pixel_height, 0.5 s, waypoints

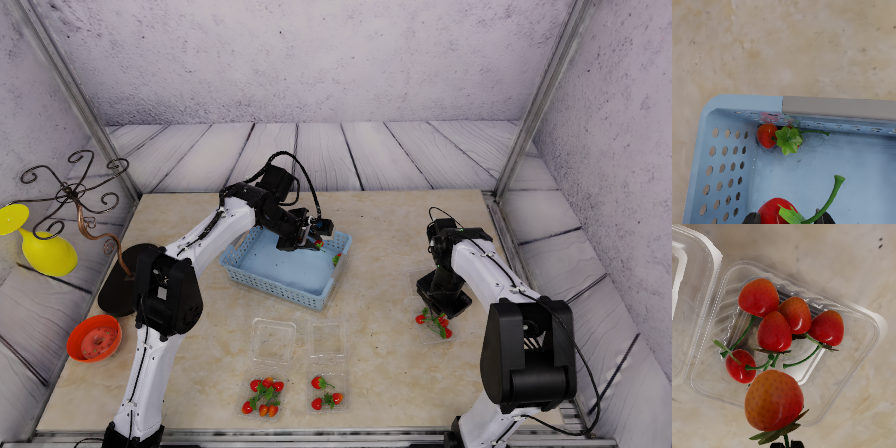R 220 779 413, 0 100 -2, 56 -2 -83, 1. L -55 745 585, 63 77 10, -24 31 -92, 22. Camera 874, -1 75 66, 100 1 0

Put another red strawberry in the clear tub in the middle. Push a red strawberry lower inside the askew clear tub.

R437312095500500500499 L316245121498500501490
